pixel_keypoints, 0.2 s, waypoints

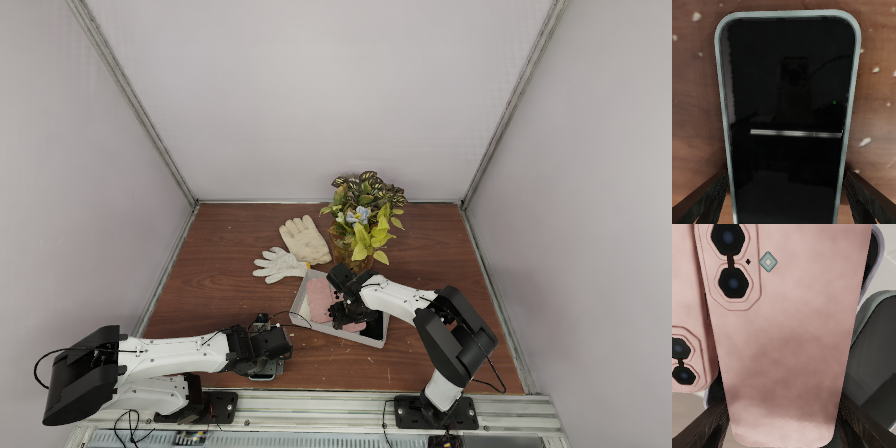R 48 287 865, -5 57 82, 96 -20 20, 74. L -204 388 810, -2 47 88, 100 2 1, 86. Camera 880, -2 -65 -76

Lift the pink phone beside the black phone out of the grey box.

R520616479507640486524633477 L417697481447703483406702483
